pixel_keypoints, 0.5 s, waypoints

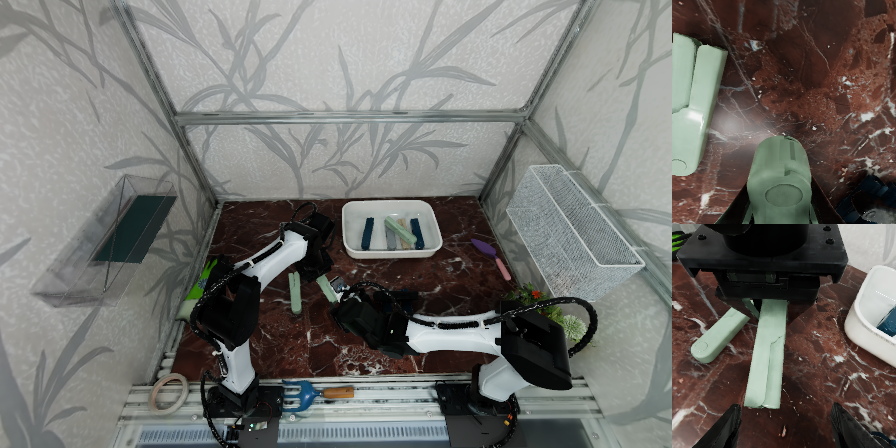R 19 212 809, -40 -23 88, 81 -54 23, 61. L -54 162 891, 13 54 83, 85 -49 20, 31. Camera 882, -1 -64 -77

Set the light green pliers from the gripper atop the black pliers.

R516654508485627506512602503 L476551500489571499477582501
